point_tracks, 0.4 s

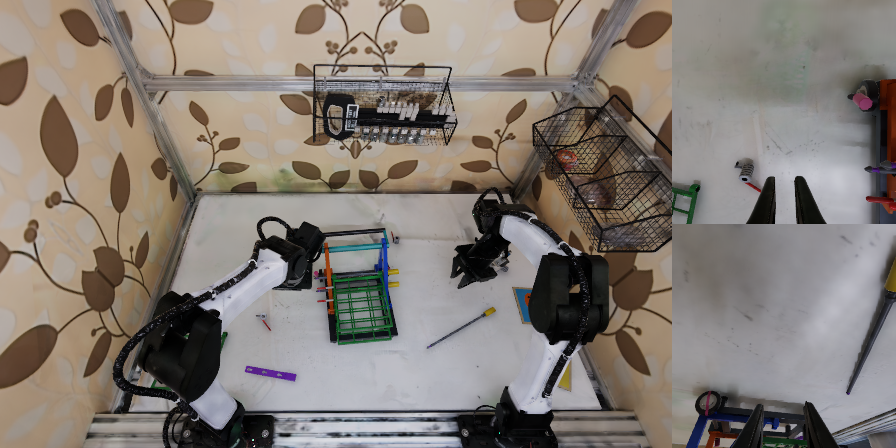R 325 149 926, -27 67 69, 34 74 -59, 28. L -120 143 891, -17 30 94, 98 6 16, 13. Camera 898, 0 -63 -77
0: (484.3, 252.2, 0.843)
1: (453.9, 272.8, 0.940)
2: (463.7, 287.8, 0.911)
10: (291.3, 271.9, 0.778)
11: (295.3, 280.3, 0.893)
12: (282.2, 279.8, 0.888)

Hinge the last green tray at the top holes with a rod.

0: (515.5, 270.5, 0.831)
1: (481.1, 293.2, 0.919)
2: (494.7, 307.7, 0.893)
10: (239.5, 271.1, 0.792)
11: (249.8, 289.2, 0.897)
12: (237.0, 287.0, 0.894)
